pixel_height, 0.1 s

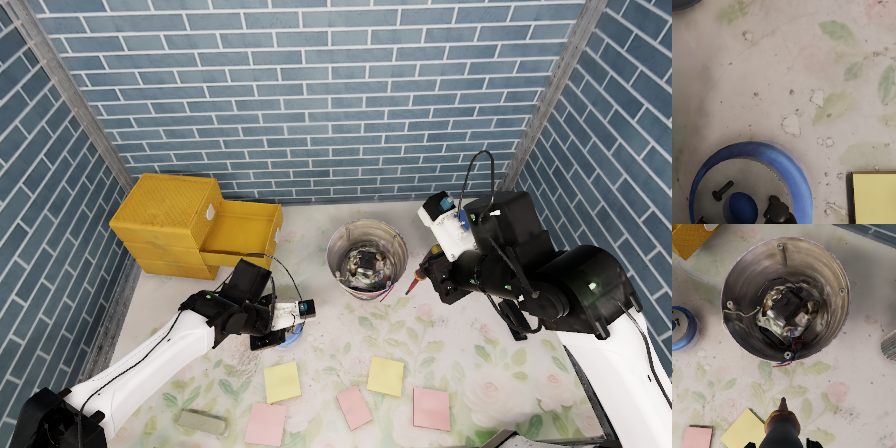R 154 489 325, -34 74 59, 87 0 50, 22. L -116 742 331, 42 87 26, 17 20 -96, 3. Camera 861, -1 76 65, 100 1 0

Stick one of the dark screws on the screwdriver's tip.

R422265373500494500478 L300315153517488470497
